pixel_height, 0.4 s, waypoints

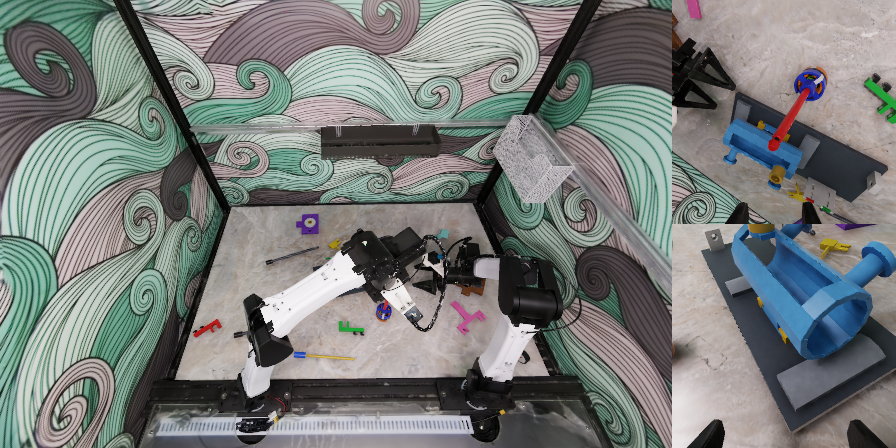R 263 851 465, -89 41 22, 26 5 97, 69. L 118 648 323, 25 94 23, -80 33 -51, 31. Camera 905, -2 77 64, 100 2 0

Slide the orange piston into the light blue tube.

R417276054500500500501 L390286265539510523499
